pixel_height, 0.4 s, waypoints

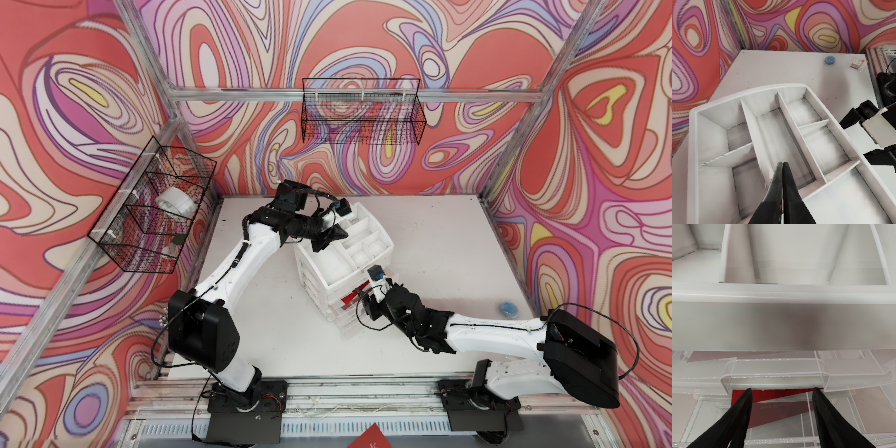R 87 740 376, -51 41 76, 83 -2 56, 56. L 20 614 464, 80 56 21, 21 7 -97, 0. Camera 879, 0 77 63, 100 0 0

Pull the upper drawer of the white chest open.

R362282154503496505516 L338241233492493510500
